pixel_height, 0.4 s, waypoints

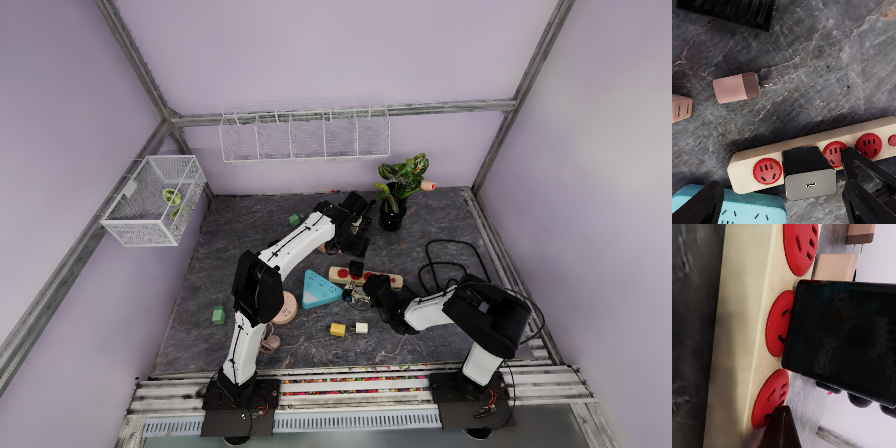R 99 835 433, -13 50 85, -8 -86 50, 0. L 21 747 486, 18 96 22, 92 -9 -37, 77. Camera 876, -3 78 62, 100 3 0

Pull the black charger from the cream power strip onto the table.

R375280031496499497500 L355259121481483512501
